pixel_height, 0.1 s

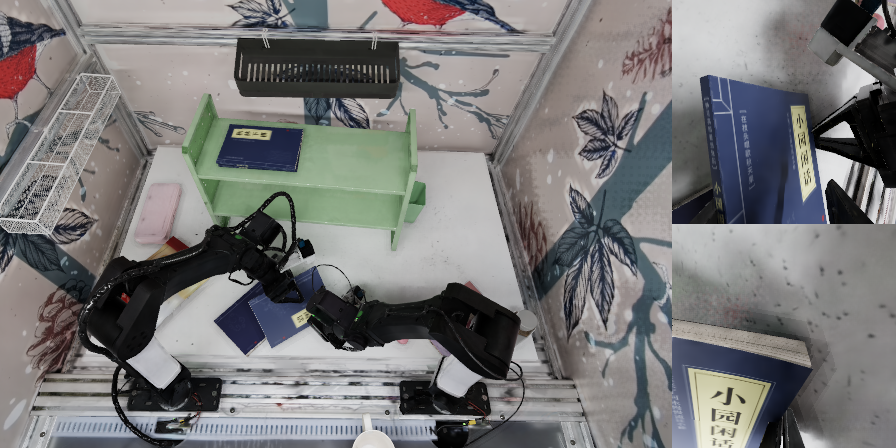R -27 965 332, -42 85 32, 66 53 -54, 0. L -84 895 390, 58 80 -12, 36 -39 -85, 60. Camera 978, 1 84 55, 100 -2 0

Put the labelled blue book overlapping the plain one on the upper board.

R322325005499501496500 L293290098491497501499
